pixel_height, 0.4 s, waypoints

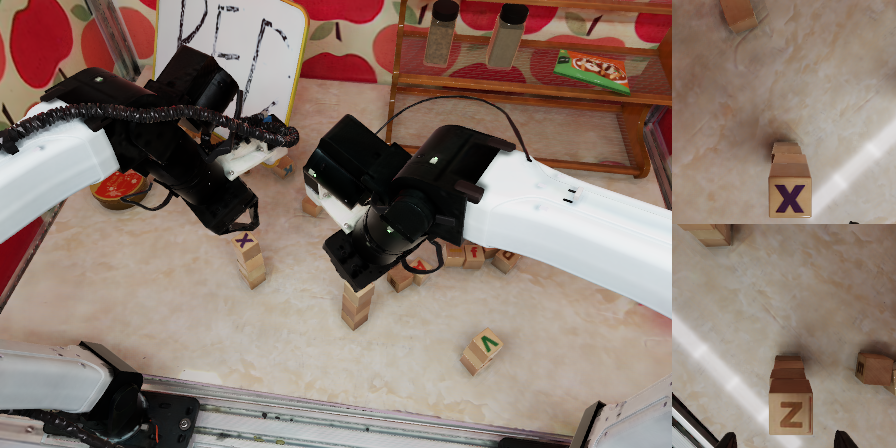R 24 513 303, -22 94 27, 77 0 64, 45. L -132 508 377, 27 94 23, 63 1 -77, 45. Camera 695, 0 82 57, 100 0 0

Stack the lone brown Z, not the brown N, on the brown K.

R361255200499500498501 L235206202498501502501
